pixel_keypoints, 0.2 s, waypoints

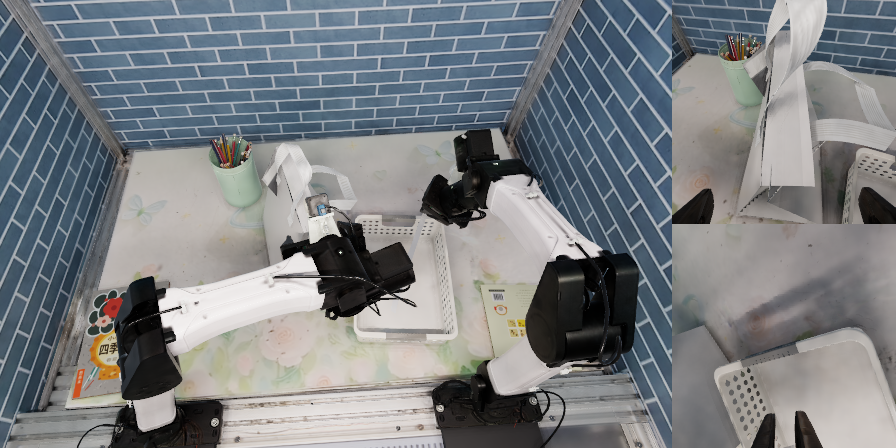R 199 -29 853, -31 18 93, 82 55 17, 12. L -37 19 716, -30 -46 83, 94 -26 19, 92. Camera 860, -1 -55 -83

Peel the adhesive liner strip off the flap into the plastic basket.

R625462495587477496596487495 L496574486506500484443527483
